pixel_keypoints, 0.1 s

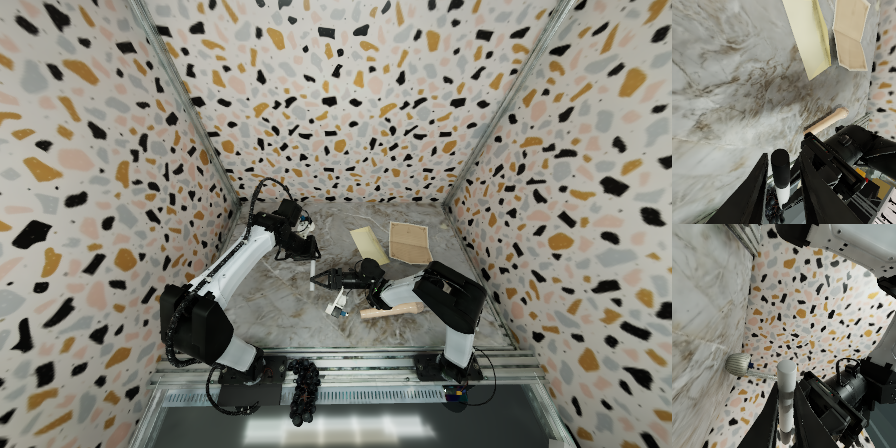R -72 183 658, -100 -2 -4, 4 -39 -92, 15. L -74 110 690, 49 46 74, 87 -19 -45, 32. Camera 794, 1 -64 -77

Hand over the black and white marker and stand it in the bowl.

R514584501479584490478583511 L456527503481547514477548492
